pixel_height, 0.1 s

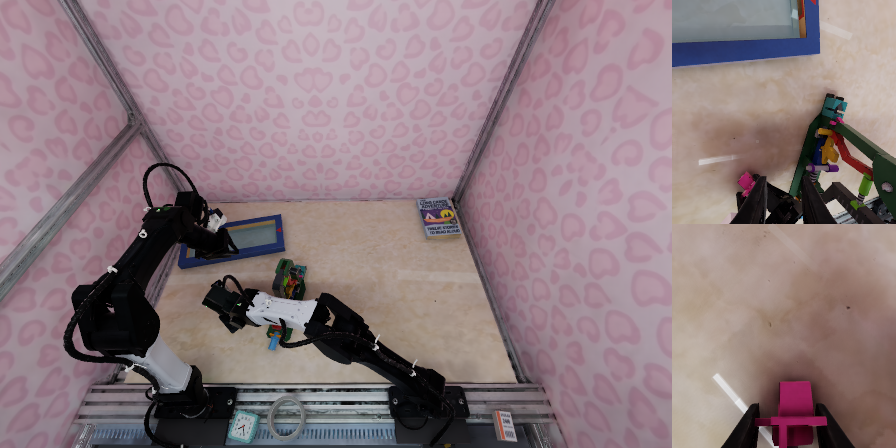R -325 860 355, -37 86 34, 68 0 73, 40. L -331 708 482, 38 90 22, 91 -40 7, 26. Camera 884, -1 77 64, 100 2 0

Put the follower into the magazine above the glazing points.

R238311049501499500460 L240249185504510491499
